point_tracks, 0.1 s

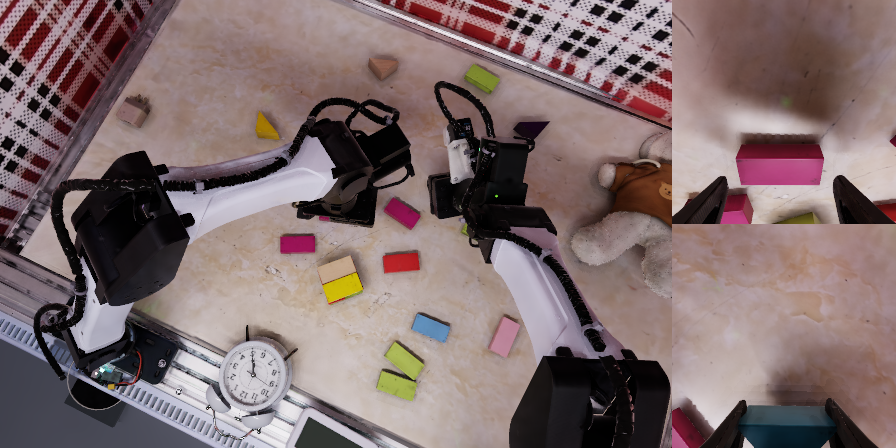R 195 -74 769, -12 -32 94, 98 -19 6, 56. L 2 -21 758, -1 24 97, 99 12 -2, 75. Camera 766, 1 -23 -97
0: (476.4, 200.2, 0.656)
1: (426.3, 185.5, 0.766)
2: (468.5, 177.5, 0.771)
10: (338.3, 190.2, 0.641)
11: (364.5, 215.3, 0.757)
12: (309.7, 208.4, 0.758)

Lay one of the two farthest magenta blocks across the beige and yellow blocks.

0: (473.2, 198.2, 0.670)
1: (425.0, 186.0, 0.781)
2: (464.2, 177.6, 0.786)
10: (338.2, 192.6, 0.657)
11: (363.7, 216.5, 0.773)
12: (310.3, 210.0, 0.774)
